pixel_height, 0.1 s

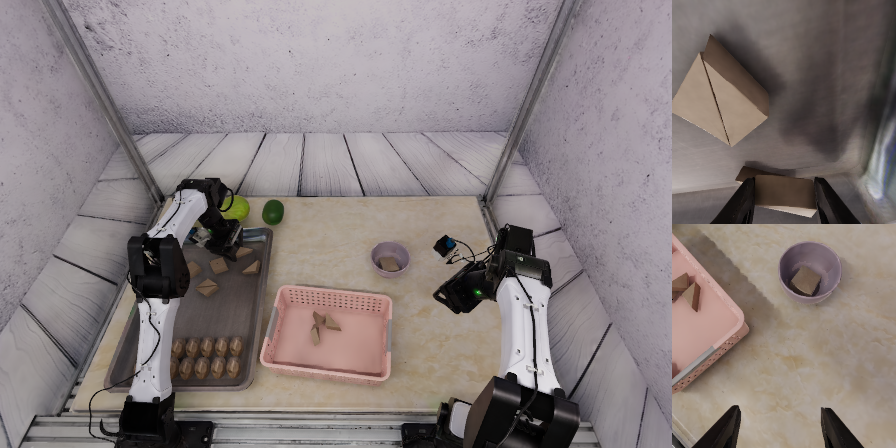R 238 697 429, -36 82 44, 78 1 63, 55. L -309 839 649, 26 97 -4, 22 -2 97, 38. Camera 887, -1 74 67, 100 2 0

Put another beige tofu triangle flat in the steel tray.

R447289191500500500501 L238255048490492493498
